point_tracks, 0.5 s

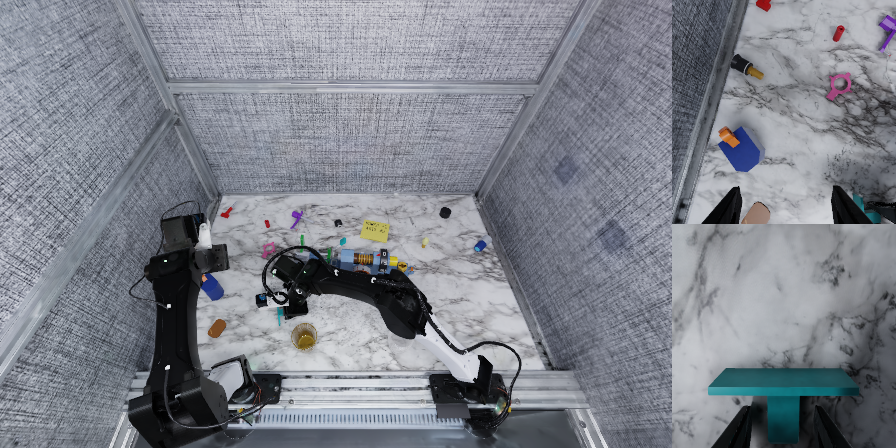R -156 275 886, -42 65 64, -24 -76 61, 39. L -333 93 761, -13 6 99, 98 -16 14, 58. Camera 878, 0 -63 -78
0: (299.5, 292.1, 0.809)
1: (288.2, 319.5, 0.868)
2: (285.8, 301.9, 0.904)
10: (197.8, 261.5, 0.642)
11: (228.5, 255.7, 0.766)
12: (198.9, 260.7, 0.756)

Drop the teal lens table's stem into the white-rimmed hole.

0: (299.5, 291.7, 0.807)
1: (287.4, 313.8, 0.877)
2: (286.4, 306.8, 0.891)
10: (197.8, 261.5, 0.642)
11: (228.6, 255.7, 0.766)
12: (198.7, 260.7, 0.756)
